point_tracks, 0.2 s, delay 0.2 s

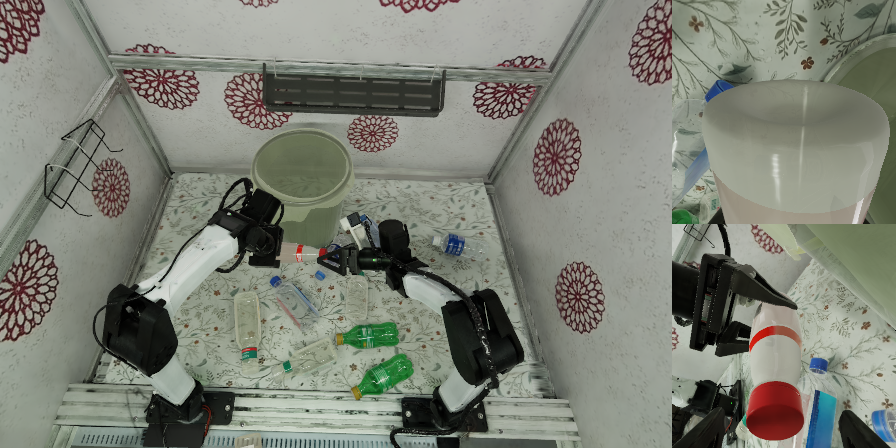R -22 87 890, -96 1 27, 27 -5 96, 71. L -156 76 917, 20 30 93, 8 -95 29, 53. Camera 956, 2 -56 -83
0: (373.9, 258.8, 0.858)
1: (321.8, 260.8, 0.846)
2: (332.1, 255.6, 0.934)
10: (258.2, 241.4, 0.805)
11: (278.6, 239.5, 0.927)
12: (275.0, 266.6, 0.907)

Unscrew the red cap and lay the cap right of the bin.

0: (373.4, 255.5, 0.854)
1: (321.1, 257.4, 0.842)
2: (331.3, 251.1, 0.928)
10: (258.2, 241.4, 0.805)
11: (278.2, 242.5, 0.925)
12: (275.5, 263.3, 0.909)
